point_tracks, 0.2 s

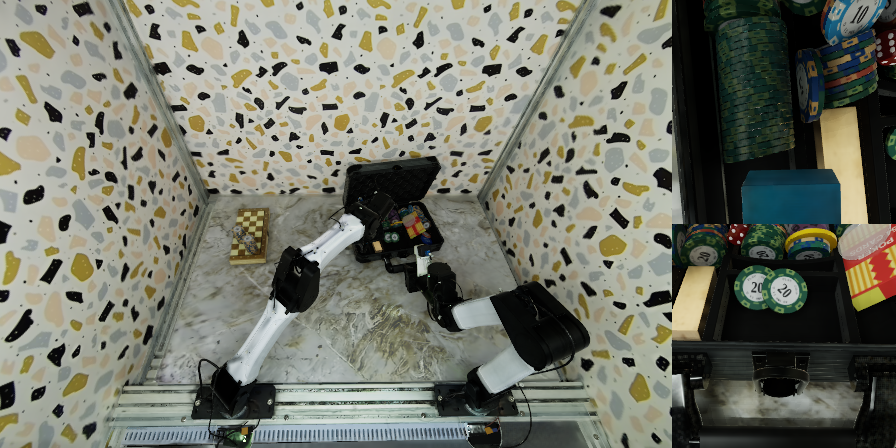R 248 137 942, -19 -38 90, 98 -15 14, 47. L 104 41 994, 10 20 98, 98 -21 -5, 29. Camera 877, 2 -65 -76
0: (430.4, 287.8, 0.834)
1: (402.8, 268.0, 0.938)
2: (422.2, 264.5, 0.947)
10: (366.7, 229.6, 0.876)
11: (373.5, 234.4, 0.992)
12: (359.4, 237.4, 0.995)

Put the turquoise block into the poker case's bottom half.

0: (430.4, 287.8, 0.834)
1: (402.9, 268.0, 0.938)
2: (422.1, 264.5, 0.947)
10: (364.5, 235.2, 0.906)
11: (369.2, 241.8, 1.021)
12: (358.6, 244.0, 1.022)
